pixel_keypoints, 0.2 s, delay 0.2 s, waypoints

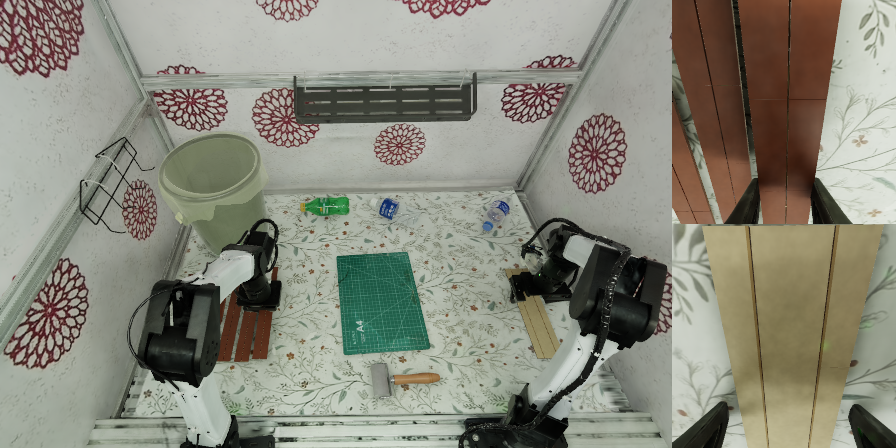R 530 204 944, 2 63 77, 100 -1 -2, 88. L -186 221 915, 2 62 79, 100 -1 -2, 35. Camera 878, -2 -64 -77

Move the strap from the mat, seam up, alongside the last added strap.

R712579502671613501714612502 L422597520440629517423629517
